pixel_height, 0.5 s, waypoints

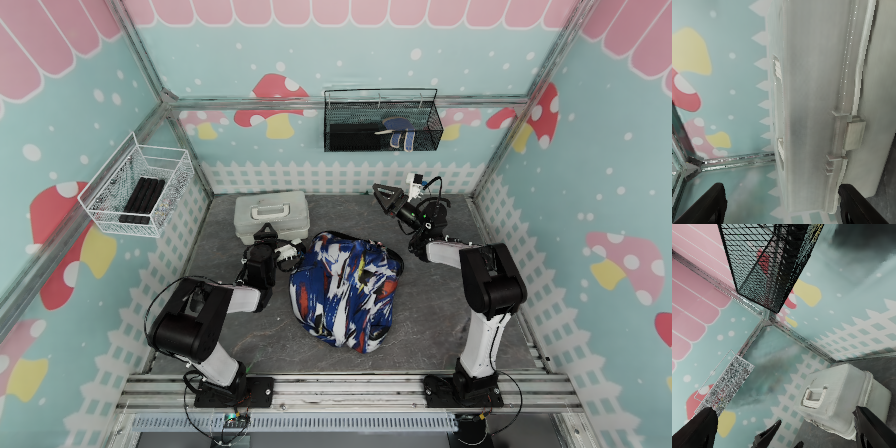R 134 605 607, -77 -21 60, 17 84 52, 84. L -210 736 534, -12 19 98, 1 98 -19, 72. Camera 881, 1 78 62, 100 -1 0

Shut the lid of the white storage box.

done
